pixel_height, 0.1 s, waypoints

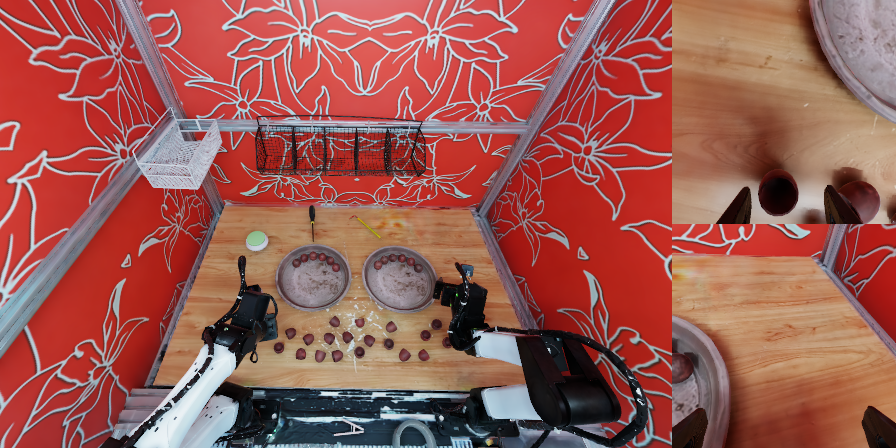R 399 785 442, 29 40 87, 96 -11 -27, 97. L -204 798 311, 1 87 49, 99 -9 14, 48. Camera 861, 0 75 66, 100 -1 0

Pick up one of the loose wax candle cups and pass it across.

L265326057496499501499
